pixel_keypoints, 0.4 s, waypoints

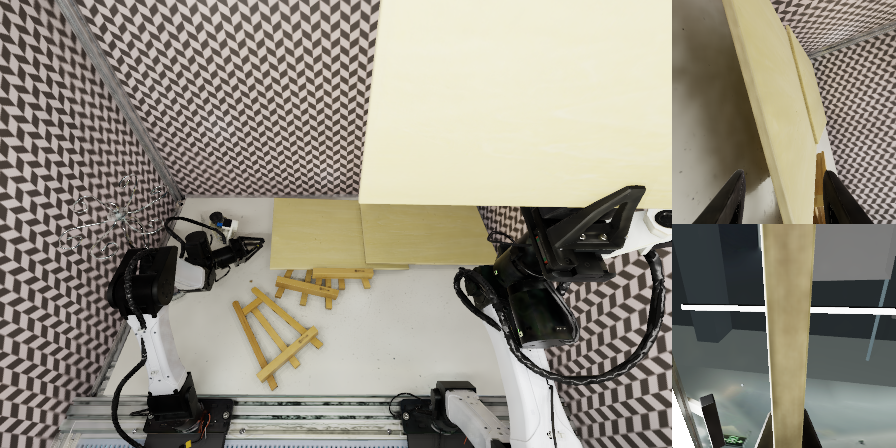R 250 -29 269, 0 -51 -86, 2 -86 51, 9. L -243 62 975, 83 -32 46, 33 -39 -86, 40. Camera 881, -1 -63 -78

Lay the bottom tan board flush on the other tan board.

R700522532770424577759403565 L388551514426522508426542509
